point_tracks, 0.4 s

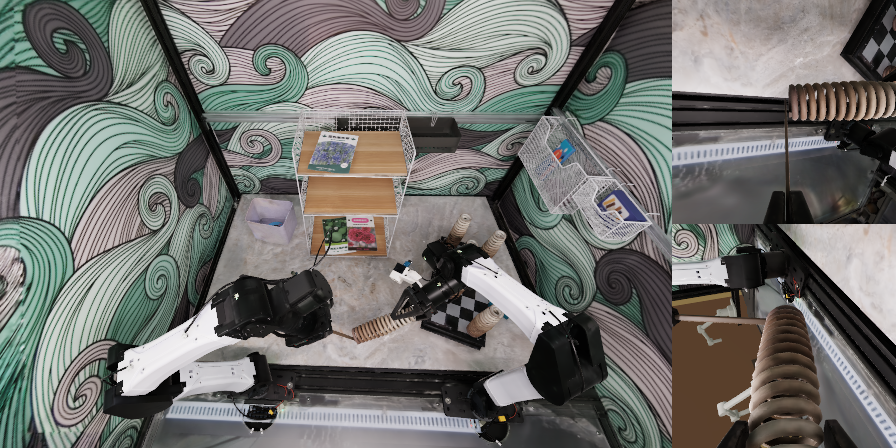R 156 233 687, -80 59 11, 44 46 77, 43. L -20 236 609, 48 46 74, 85 -45 -28, 3. Camera 897, -2 -62 -79
0: (438.2, 290.1, 0.675)
1: (394.6, 314.3, 0.663)
2: (401.1, 319.2, 0.712)
10: (295.2, 318.9, 0.520)
11: (331.5, 328.4, 0.606)
12: (322.9, 331.8, 0.612)

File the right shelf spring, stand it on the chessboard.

0: (438.2, 290.1, 0.675)
1: (395.7, 315.1, 0.671)
2: (400.0, 318.4, 0.704)
10: (298.7, 316.9, 0.519)
11: (334.8, 326.3, 0.605)
12: (327.3, 329.4, 0.611)
